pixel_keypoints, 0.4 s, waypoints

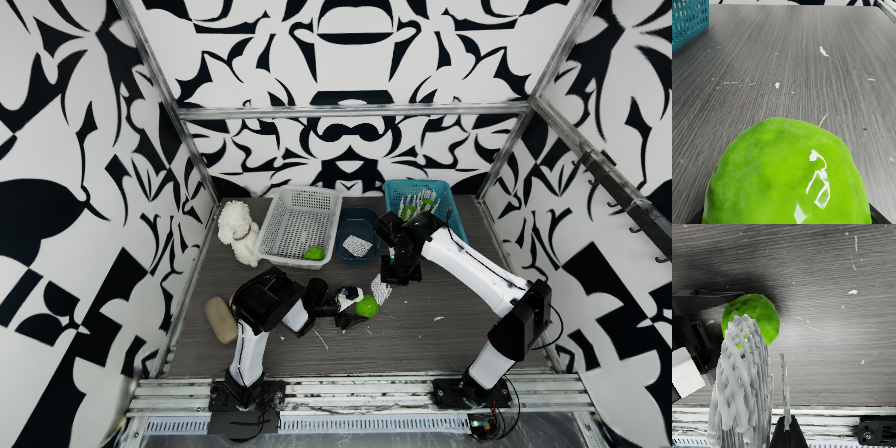R 157 167 789, -9 64 76, 99 11 3, 2. L 85 270 916, 94 9 33, 15 77 -63, 67. Camera 907, 0 -63 -78

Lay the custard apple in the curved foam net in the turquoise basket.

R568553500553589500558589500 L490621480528638483524604478
